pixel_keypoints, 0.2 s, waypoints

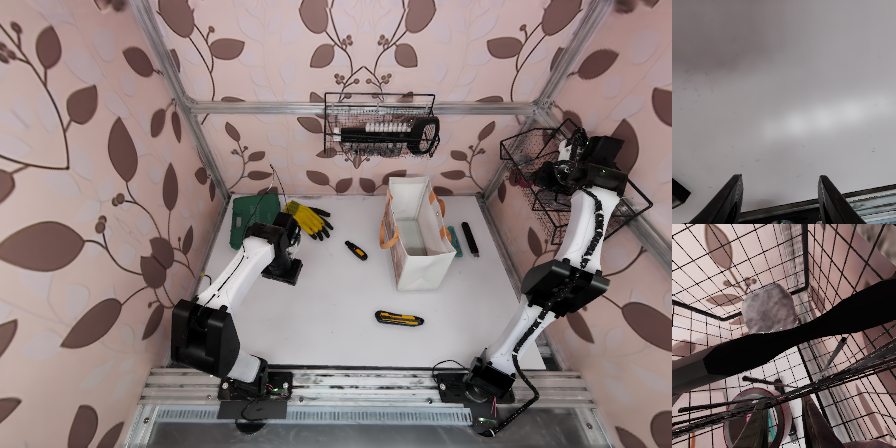R 599 -140 817, 8 -23 97, 94 35 0, 21. L -150 165 832, 3 56 83, 96 21 -18, 54. Camera 891, -1 -62 -78

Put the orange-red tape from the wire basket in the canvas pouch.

R729435502696429502703432502 L443555500463587499439577501
